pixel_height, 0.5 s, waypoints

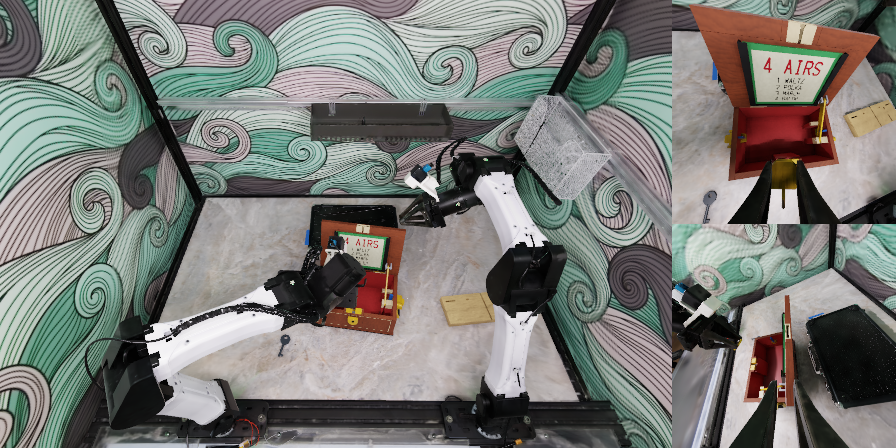R 168 598 532, -88 48 -4, 15 35 93, 19. L 15 665 389, 29 71 64, 96 -18 -23, 25. Camera 871, 0 76 65, 100 0 0

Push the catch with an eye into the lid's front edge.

R404219273500500500501 L359223296545499498475
